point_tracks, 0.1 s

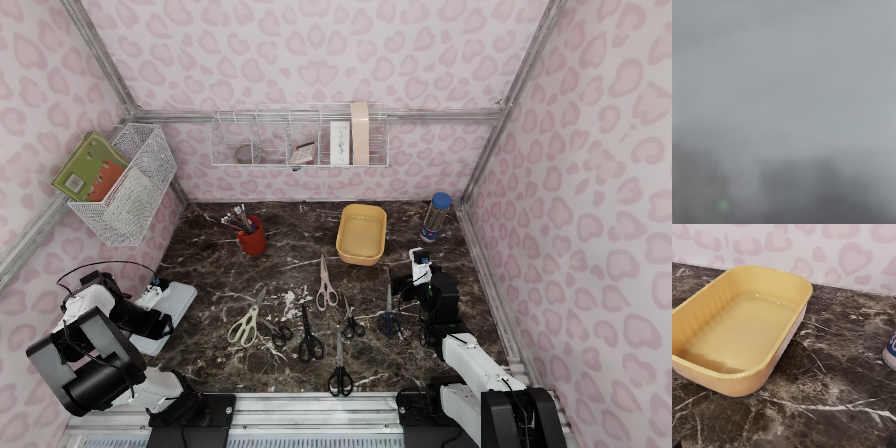R 205 126 845, -22 -49 84, 97 -20 14, 89. L -504 289 827, 9 54 84, 97 16 -20, 82. Camera 885, -1 -64 -77
0: (428.0, 297.5, 0.744)
1: (389.6, 272.4, 0.837)
2: (425.3, 263.9, 0.853)
10: (127.3, 315.2, 0.726)
11: (172.0, 331.3, 0.817)
12: (141.2, 322.8, 0.838)

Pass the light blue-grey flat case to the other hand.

0: (423.5, 298.4, 0.736)
1: (379.9, 279.2, 0.820)
2: (412.9, 265.7, 0.851)
10: (134.6, 307.6, 0.721)
11: (172.7, 324.3, 0.812)
12: (155.8, 316.7, 0.830)
